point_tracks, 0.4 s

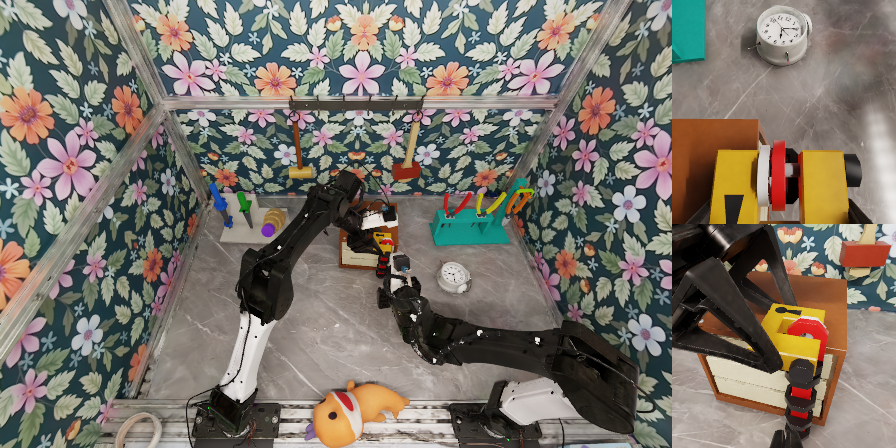R 138 124 823, -16 -57 80, 99 -13 10, 0. L 117 50 879, 71 50 50, -9 77 -63, 62. Camera 889, -1 -64 -77
0: (404.3, 308.0, 0.726)
1: (385.2, 272.3, 0.822)
2: (392.6, 271.2, 0.824)
10: (348.1, 220.4, 0.819)
11: (377.8, 254.2, 0.853)
12: (378.1, 230.5, 0.904)

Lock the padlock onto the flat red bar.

0: (404.5, 308.2, 0.726)
1: (385.3, 272.4, 0.821)
2: (392.7, 271.3, 0.823)
10: (348.1, 220.1, 0.819)
11: (377.8, 247.5, 0.867)
12: (377.9, 235.6, 0.893)
